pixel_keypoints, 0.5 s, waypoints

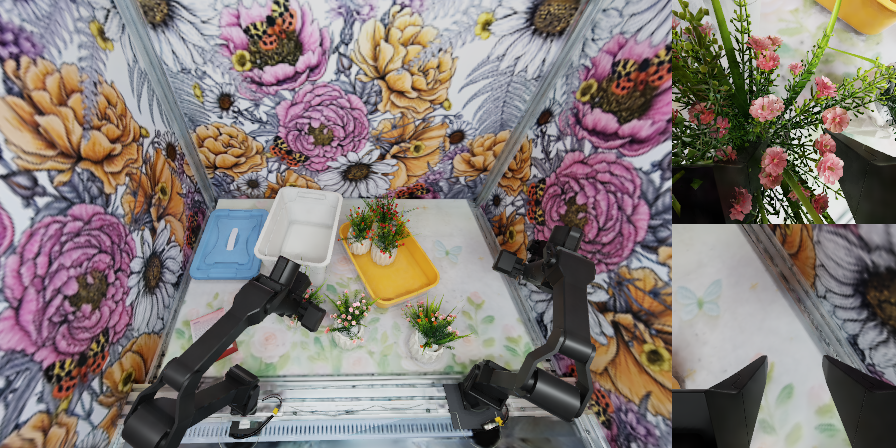R 529 148 802, 24 25 94, 86 39 -32, 43. L -91 235 808, 34 34 88, 82 35 -46, 42. Camera 882, 2 -65 -76

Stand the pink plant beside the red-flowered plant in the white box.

R704573500676572498696585502 L451625555473633560468627536
